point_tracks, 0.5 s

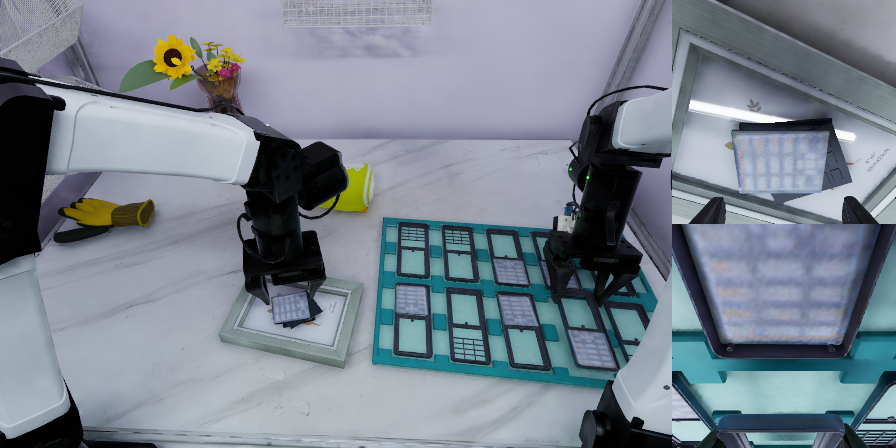R 360 106 630, -3 92 40, 99 8 -11, 53. L -70 101 625, 3 73 68, 98 -14 10, 60. Camera 558, -2 -73 -68
0: (600.4, 221.3, 0.582)
1: (552.1, 293.1, 0.634)
2: (604.1, 297.9, 0.626)
10: (278.5, 234.2, 0.544)
11: (315.6, 288.3, 0.630)
12: (261.3, 296.9, 0.621)

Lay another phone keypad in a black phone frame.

0: (596.7, 228.2, 0.592)
1: (554.0, 298.8, 0.643)
2: (595.9, 302.9, 0.636)
10: (279.2, 246.1, 0.561)
11: (315.3, 297.4, 0.646)
12: (262.4, 305.7, 0.638)
